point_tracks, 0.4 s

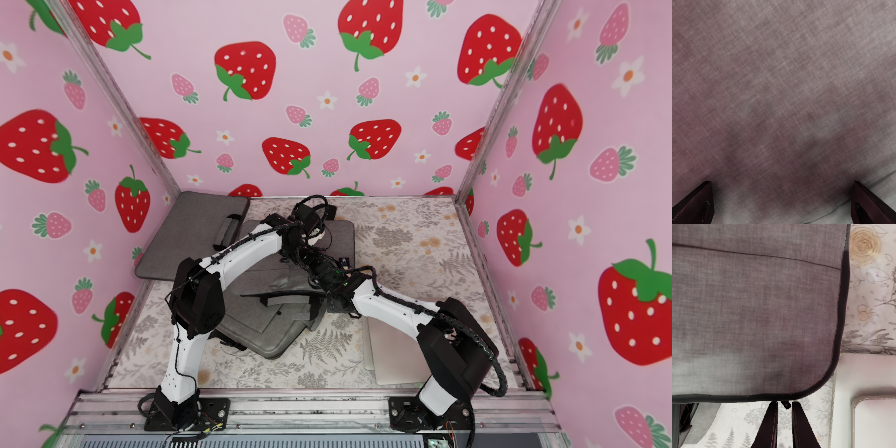R 27 228 861, 1 29 96, 100 -3 0, 12. L -96 120 932, 16 45 88, 82 44 -37, 89. Camera 879, -2 -63 -78
0: (346.0, 299.3, 0.746)
1: (339.6, 301.1, 0.861)
2: (350.5, 300.7, 0.861)
10: (295.7, 247.4, 0.827)
11: (319.8, 269.9, 0.912)
12: (293.1, 253.4, 0.952)

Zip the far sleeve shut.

0: (345.5, 298.3, 0.747)
1: (340.0, 298.8, 0.863)
2: (349.4, 298.4, 0.863)
10: (296.2, 249.4, 0.831)
11: (319.2, 273.1, 0.915)
12: (292.5, 256.4, 0.956)
